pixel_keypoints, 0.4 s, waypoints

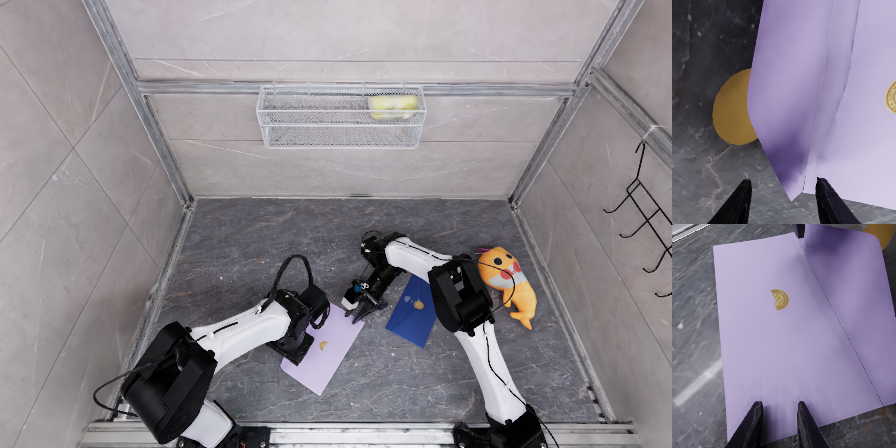R 45 251 948, -58 80 14, -67 -56 48, 25. L -121 309 865, -16 56 81, 85 49 -17, 45. Camera 905, 1 -64 -77

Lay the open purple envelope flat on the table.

R542587504522646509513632505 L454668507467703498448686505
